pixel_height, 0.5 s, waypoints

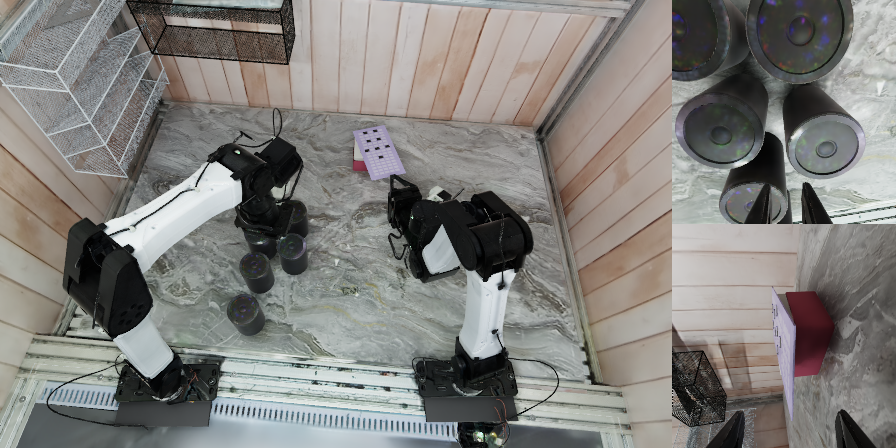R 152 803 562, -26 17 95, 5 98 -17, 55. L -123 732 389, 6 100 6, 97 -5 -24, 19. Camera 871, 1 87 49, 100 -1 0

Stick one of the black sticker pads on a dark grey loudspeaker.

R390184051503499501499 L273234139500500500499
